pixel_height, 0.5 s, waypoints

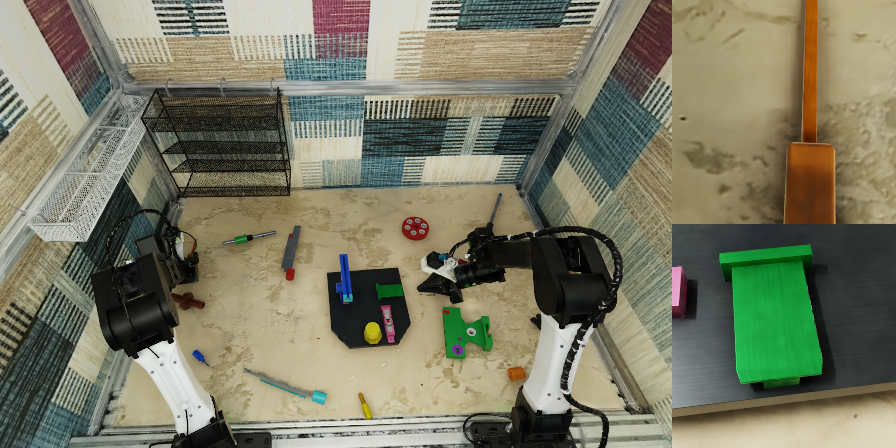R 215 837 503, -84 54 2, 4 2 100, 0. L -426 855 581, -10 75 65, 99 2 13, 49. Camera 872, -1 76 65, 100 1 0

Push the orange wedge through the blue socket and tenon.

L188261020507504502501
